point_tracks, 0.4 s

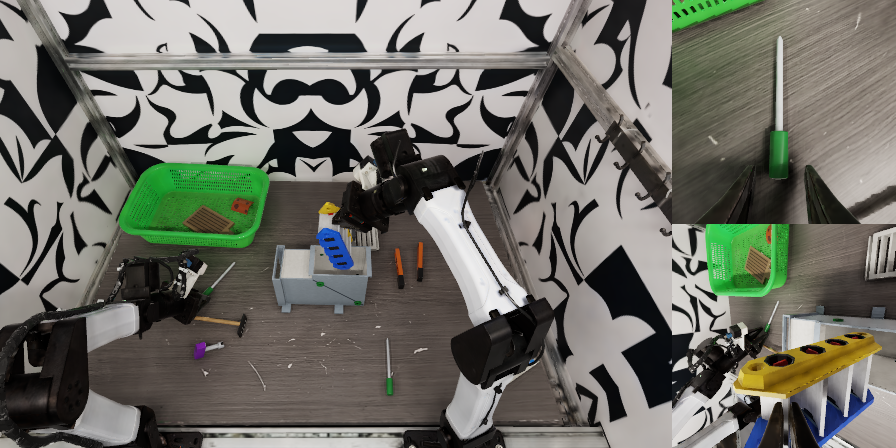R 5 -7 747, -64 28 71, 75 40 52, 3. L -340 183 946, 32 3 95, 87 39 -30, 34. Camera 884, 1 -62 -79
0: (383.0, 200.9, 0.662)
1: (334.1, 218.0, 0.741)
2: (343.0, 222.8, 0.754)
10: (164.2, 305.3, 0.832)
11: (208.3, 302.1, 0.938)
12: (191.9, 292.3, 0.954)

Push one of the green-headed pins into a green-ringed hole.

0: (380.9, 204.2, 0.664)
1: (335.1, 221.2, 0.749)
2: (342.9, 225.1, 0.759)
10: (167.4, 304.4, 0.841)
11: (210.8, 300.5, 0.947)
12: (194.4, 290.8, 0.963)
